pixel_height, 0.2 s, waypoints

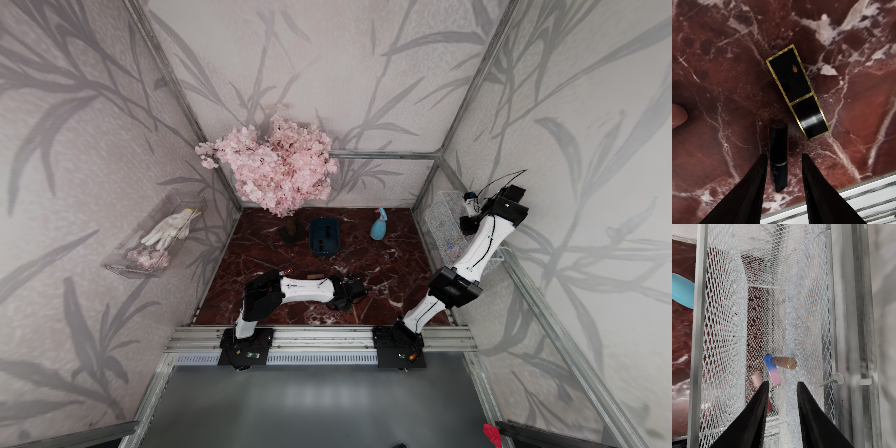R 515 556 451, 23 84 48, 96 -26 0, 31. L 39 872 269, 9 98 19, 90 0 -44, 36. Camera 899, 1 77 64, 100 -2 0

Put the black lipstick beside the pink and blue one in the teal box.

R467228343500500500501 L340302017499499501499
